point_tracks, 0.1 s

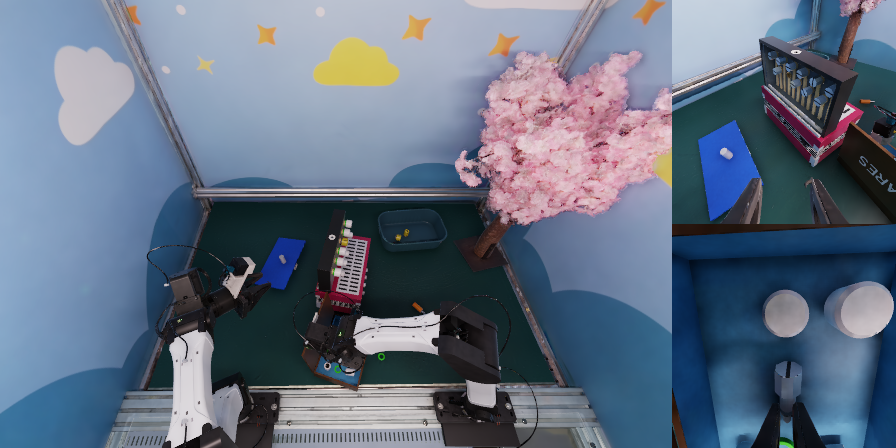R 23 373 841, 0 49 87, 94 30 -16, 10. L -191 149 762, 69 -29 67, 69 55 -47, 36. Camera 903, 1 -65 -76
0: (345.3, 349.1, 0.736)
1: (339.0, 352.3, 0.843)
2: (349.0, 356.2, 0.838)
10: (218.5, 303.2, 0.682)
11: (268.9, 288.6, 0.749)
12: (256.6, 274.7, 0.775)

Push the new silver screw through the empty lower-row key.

0: (345.0, 348.8, 0.735)
1: (340.5, 352.8, 0.841)
2: (347.2, 355.4, 0.838)
10: (218.6, 303.2, 0.682)
11: (268.9, 288.6, 0.749)
12: (256.7, 274.7, 0.775)
